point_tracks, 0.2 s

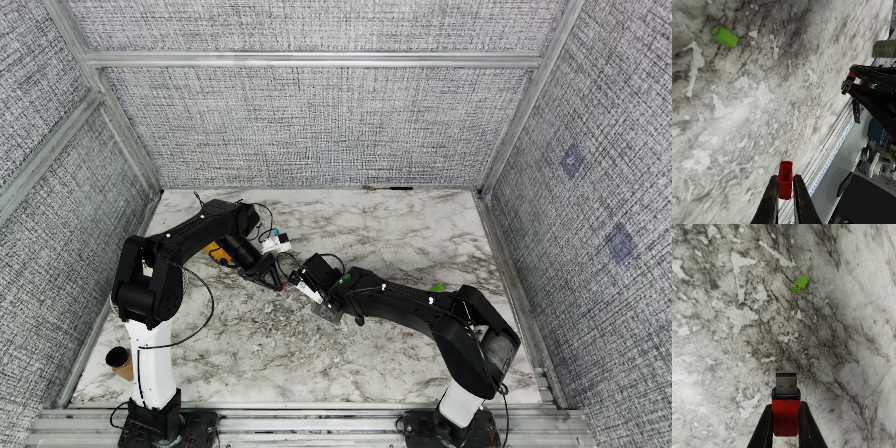R -12 189 881, -10 22 97, 45 -86 25, 16. L -151 158 887, 60 73 33, 61 -15 -78, 8. Camera 893, 0 -64 -77
0: (336.4, 298.2, 0.765)
1: (328.2, 305.6, 0.876)
2: (334.7, 292.5, 0.885)
10: (243.8, 253.1, 0.847)
11: (278.9, 286.3, 0.876)
12: (273.8, 286.4, 0.897)

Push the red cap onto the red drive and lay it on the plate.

0: (334.4, 294.0, 0.770)
1: (323.9, 295.9, 0.884)
2: (325.8, 288.1, 0.888)
10: (243.6, 253.7, 0.849)
11: (278.3, 286.8, 0.879)
12: (274.6, 287.1, 0.894)
